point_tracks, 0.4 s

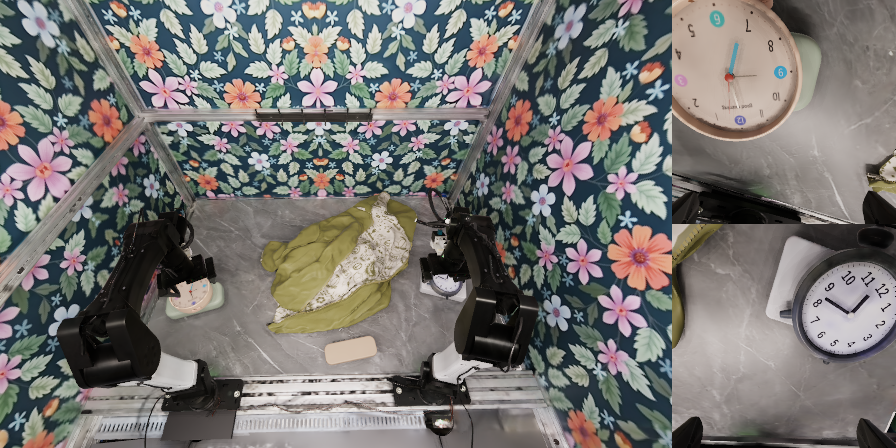R 308 162 807, 0 65 76, 100 -3 2, 91. L -396 176 772, 0 64 76, 90 -33 28, 92. Camera 857, 0 -64 -77
0: (453.5, 256.2, 0.715)
1: (421.5, 279.3, 0.806)
2: (458.7, 278.2, 0.808)
10: (176.9, 263.6, 0.680)
11: (216.1, 278.6, 0.787)
12: (174.8, 294.1, 0.756)

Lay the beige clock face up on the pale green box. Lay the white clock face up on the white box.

done
